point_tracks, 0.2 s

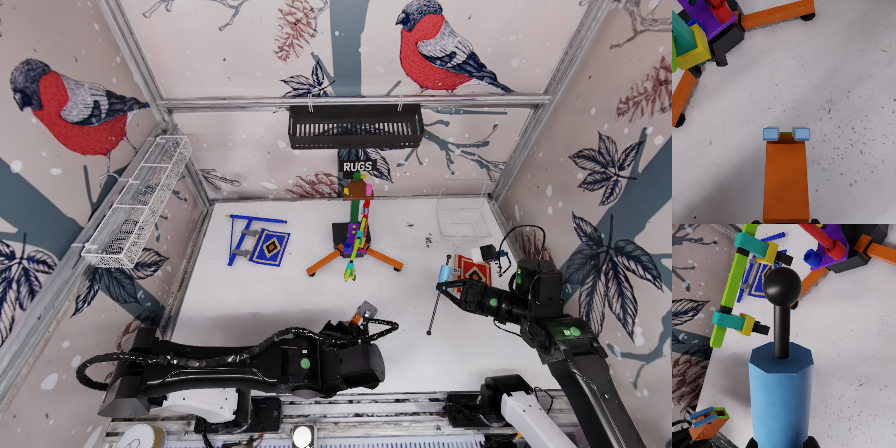R 244 145 684, -71 -13 69, 64 30 71, 16. L 31 237 687, 28 -15 95, 80 58 -15, 16. Camera 876, -1 -65 -76
0: (502.0, 304.9, 0.601)
1: (440.9, 286.9, 0.672)
2: (447.1, 289.2, 0.697)
10: (334.8, 358.7, 0.573)
11: (356.3, 333.6, 0.684)
12: (343.4, 323.6, 0.690)

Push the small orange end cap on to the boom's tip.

0: (494.7, 304.8, 0.597)
1: (434.8, 281.7, 0.659)
2: (436.8, 283.5, 0.675)
10: (325.8, 354.2, 0.582)
11: (345.4, 324.5, 0.693)
12: (337.6, 320.3, 0.696)
